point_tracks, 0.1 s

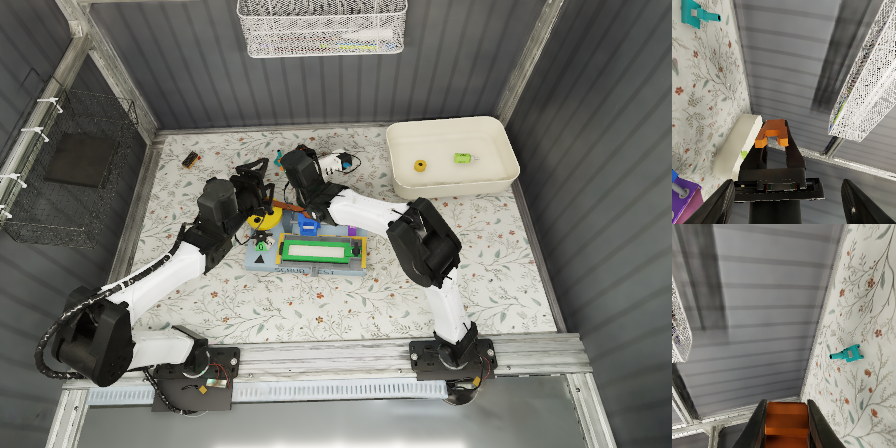R -85 -183 983, -14 -67 73, 14 71 69, 28. L -164 -117 904, 39 -68 62, -8 -70 -71, 70. Camera 959, -3 -50 -86
0: (306.5, 180.2, 0.896)
1: (300.9, 144.8, 0.967)
2: (304.6, 160.5, 1.000)
10: (239.2, 207.8, 0.829)
11: (262.6, 159.1, 0.872)
12: (270.7, 189.1, 0.936)

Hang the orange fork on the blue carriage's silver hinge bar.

0: (306.1, 176.9, 0.884)
1: (301.6, 144.5, 0.961)
2: (303.0, 151.1, 0.975)
10: (239.2, 207.8, 0.829)
11: (262.6, 159.0, 0.872)
12: (270.7, 189.2, 0.936)
